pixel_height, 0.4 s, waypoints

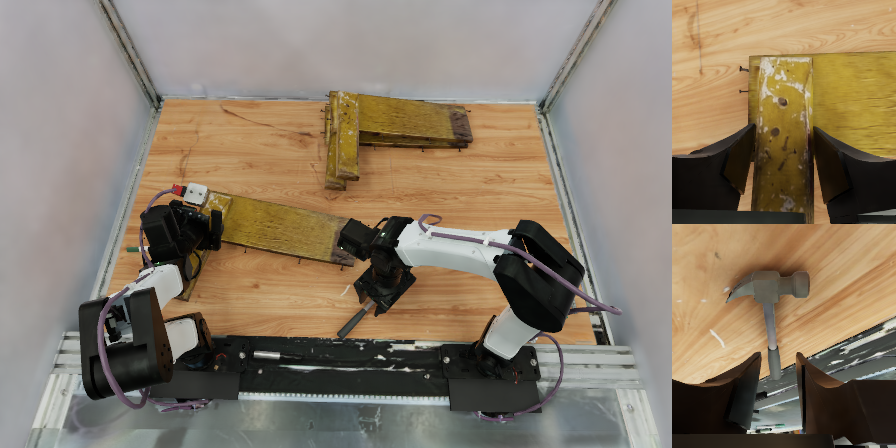R 73 896 291, 2 100 -2, 71 -3 -70, 37. L -311 879 483, 17 47 87, 97 7 -23, 58. Camera 934, -1 88 48, 100 1 0

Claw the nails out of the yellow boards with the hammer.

R368305018501500501491 L210226051500499499459
